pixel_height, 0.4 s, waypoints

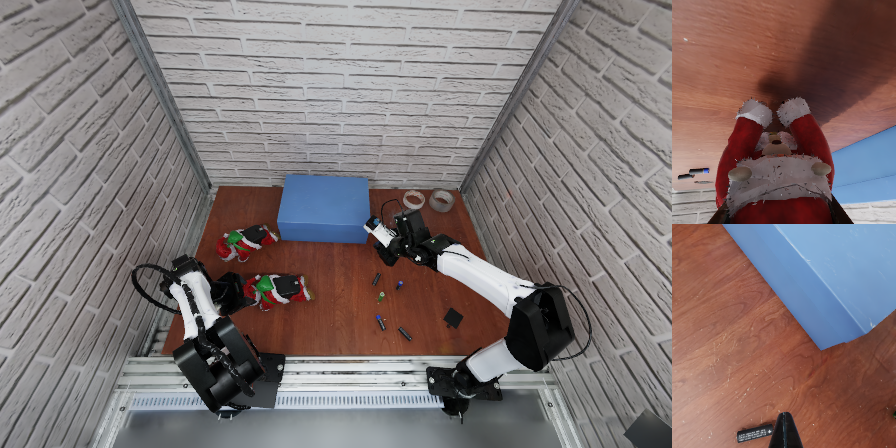R 162 725 470, -44 75 49, 62 -14 78, 0. L -225 772 321, 48 82 31, -43 -9 90, 47. Camera 886, 3 79 61, 100 -4 0

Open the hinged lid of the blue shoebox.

R382228151517505520500 L230287128507479495489
